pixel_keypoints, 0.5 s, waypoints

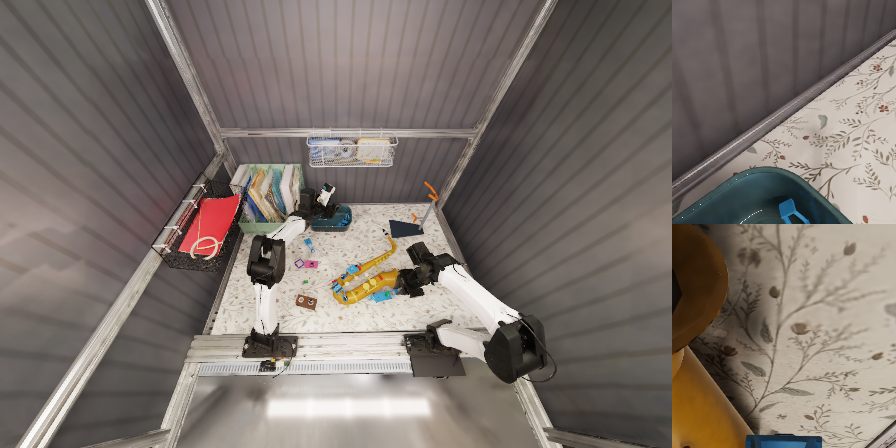R 245 263 792, -38 59 71, 24 81 -54, 15. L -12 -101 967, 63 -31 71, 73 53 -42, 62. Camera 897, -1 -63 -77

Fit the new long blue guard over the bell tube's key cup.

R578567497552579483554586502 L471494448501490414489466412
